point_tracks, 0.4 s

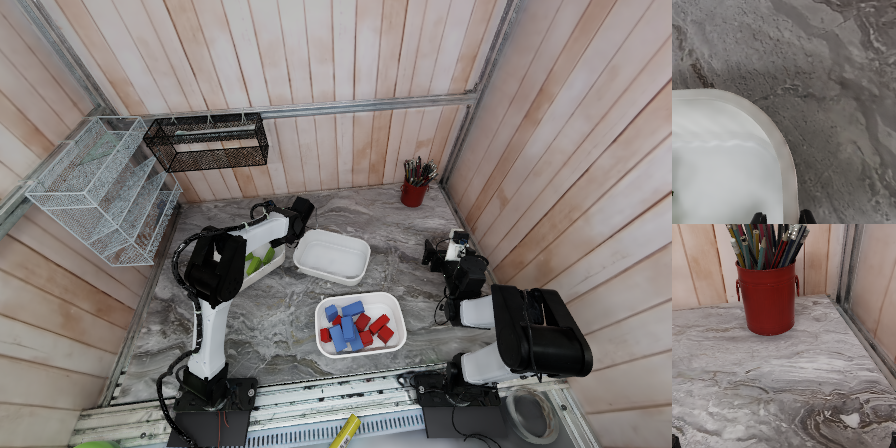R 330 60 812, 4 -65 76, 100 5 -2, 95. L -216 40 930, -51 12 85, 77 -39 51, 16. Camera 805, -3 -63 -78
0: (454.4, 274.6, 0.721)
1: (424.2, 242.6, 0.813)
2: (461.5, 244.5, 0.811)
10: (286.8, 232.2, 0.828)
11: (279.5, 233.2, 0.940)
12: (270.4, 237.4, 0.921)

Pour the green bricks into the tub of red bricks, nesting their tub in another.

0: (454.4, 274.6, 0.721)
1: (424.3, 242.6, 0.813)
2: (461.6, 244.5, 0.811)
10: (286.9, 232.8, 0.831)
11: (279.6, 233.9, 0.942)
12: (270.7, 237.9, 0.924)
